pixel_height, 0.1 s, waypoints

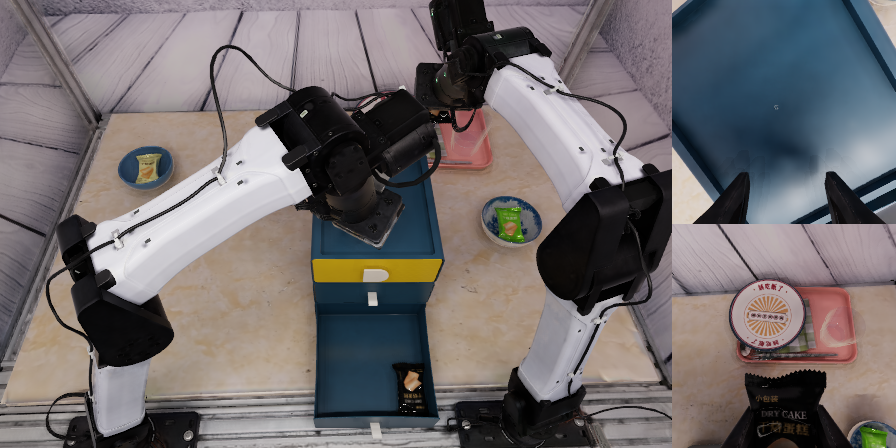R 176 485 609, 2 74 67, 100 1 -4, 37. L 36 499 353, 16 93 33, 85 4 -52, 53. Camera 747, 0 82 57, 100 0 0

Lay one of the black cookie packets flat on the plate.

R427087251500498504497 L359226272506495492499
